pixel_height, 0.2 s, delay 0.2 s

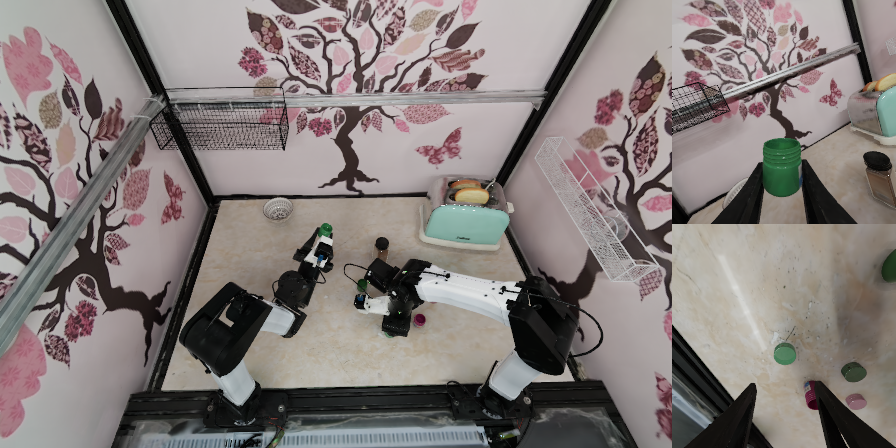R 150 817 318, -2 100 -2, 26 3 97, 61. L -43 649 498, 32 -24 92, 90 38 -22, 32. Camera 890, -1 77 64, 100 1 0

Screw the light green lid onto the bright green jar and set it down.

R393327055501499497501 L323234247501500499488
